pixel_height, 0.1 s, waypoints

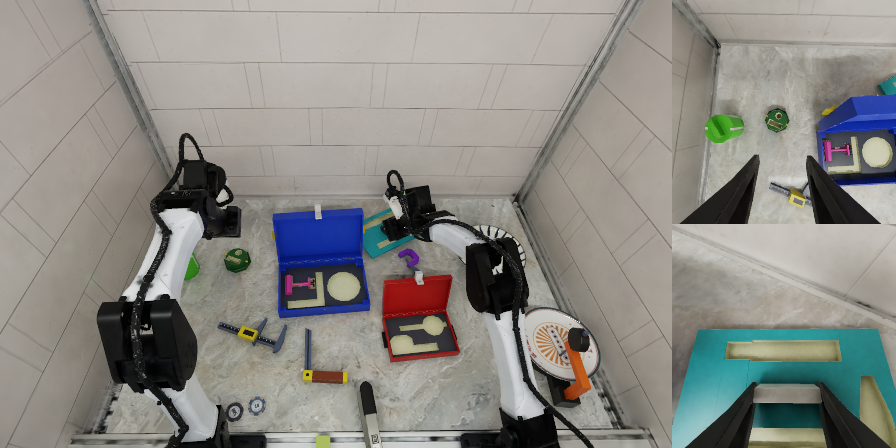R 180 856 729, -34 74 59, 87 0 49, 60. L -262 666 560, -1 85 53, 100 0 3, 49. Camera 886, 1 76 65, 100 -1 0

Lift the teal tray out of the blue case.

R391226029500499500490 L226227219500500500501
